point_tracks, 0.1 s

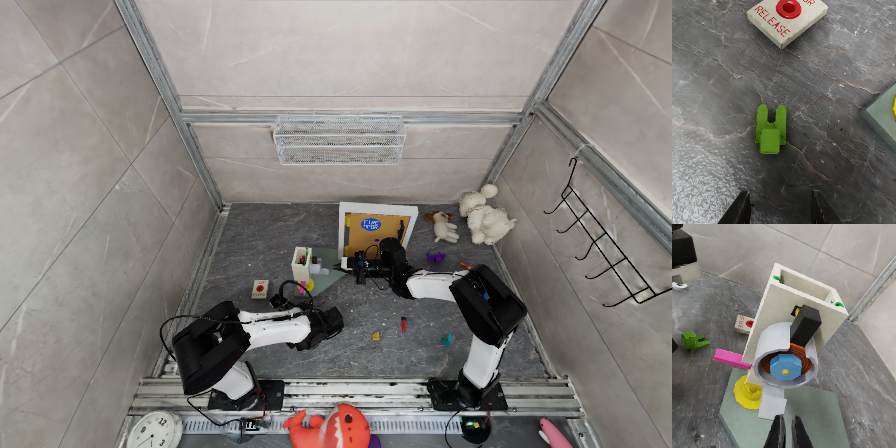R 4 138 858, -96 1 27, 7 -95 29, 7. L -147 308 856, -45 10 89, 70 -58 42, 35. Camera 901, 0 -64 -77
0: (375.3, 268.8, 0.825)
1: (337.1, 271.8, 0.854)
2: (337.7, 263.3, 0.862)
10: (302.4, 330.9, 0.749)
11: (296.2, 315.2, 0.868)
12: (282.8, 327.9, 0.845)

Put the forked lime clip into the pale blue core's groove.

0: (375.3, 268.7, 0.825)
1: (337.0, 271.5, 0.854)
2: (337.6, 263.5, 0.862)
10: (298.7, 330.3, 0.755)
11: (290.9, 314.2, 0.871)
12: (277.5, 326.2, 0.847)
